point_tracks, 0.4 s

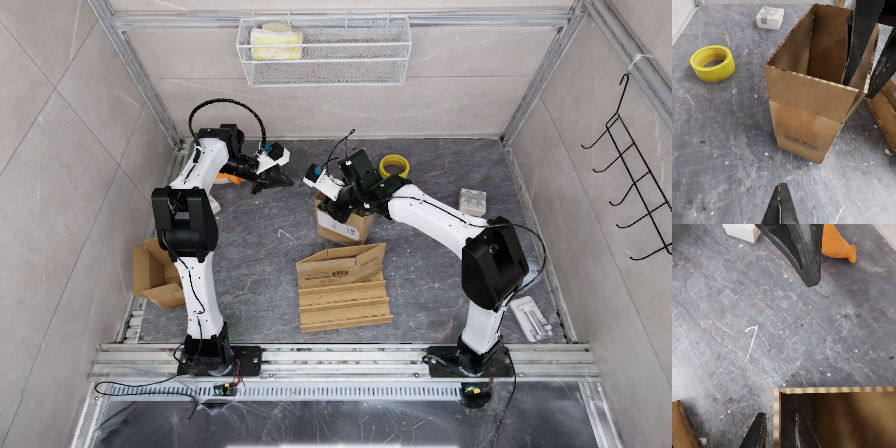R -31 -52 904, -61 8 79, 44 -80 42, 20. L -129 -111 944, 87 27 42, -2 85 -52, 0. Camera 922, -1 -51 -86
0: (354.3, 197.5, 0.809)
1: (320.6, 210.0, 0.895)
2: (327.6, 198.1, 0.912)
10: (245.0, 167.7, 0.895)
11: (288.0, 185.7, 0.939)
12: (288.6, 179.9, 0.950)

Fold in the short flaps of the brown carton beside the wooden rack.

0: (374.6, 195.5, 0.764)
1: (336.7, 209.5, 0.850)
2: (344.9, 194.2, 0.869)
10: (245.0, 167.7, 0.894)
11: (288.0, 185.8, 0.939)
12: (288.6, 179.9, 0.949)
